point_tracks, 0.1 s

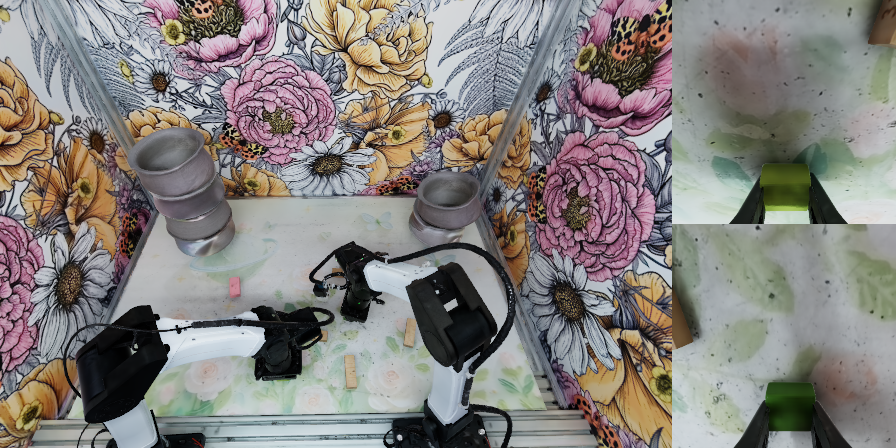R 41 242 909, -17 61 77, 26 -73 63, 30. L -128 359 810, -1 66 75, 100 -4 5, 29. Camera 862, 0 -66 -75
0: (361.2, 293.2, 0.816)
1: (348.9, 321.6, 0.893)
2: (353.3, 305.1, 0.925)
10: (276.7, 354.4, 0.720)
11: (293.1, 372.2, 0.811)
12: (272.5, 373.6, 0.809)

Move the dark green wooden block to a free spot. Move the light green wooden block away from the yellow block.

0: (361.6, 294.2, 0.818)
1: (350.2, 319.9, 0.899)
2: (353.0, 309.3, 0.920)
10: (276.6, 354.5, 0.720)
11: (289.4, 372.6, 0.811)
12: (276.1, 373.5, 0.809)
